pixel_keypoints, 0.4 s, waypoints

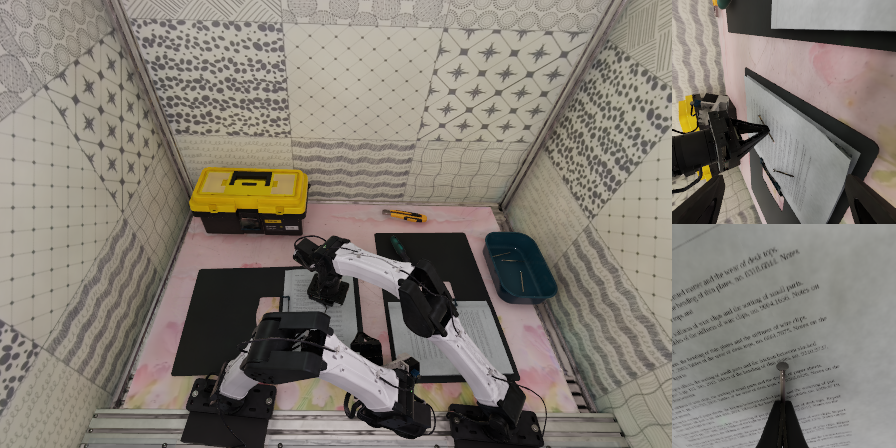R -24 230 975, -4 66 75, 95 27 -19, 2. L 64 312 820, -9 -26 96, 7 96 27, 88. Camera 902, 3 -67 -75

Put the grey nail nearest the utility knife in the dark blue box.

R498569463493604466499605468 L536745500527718499525664501
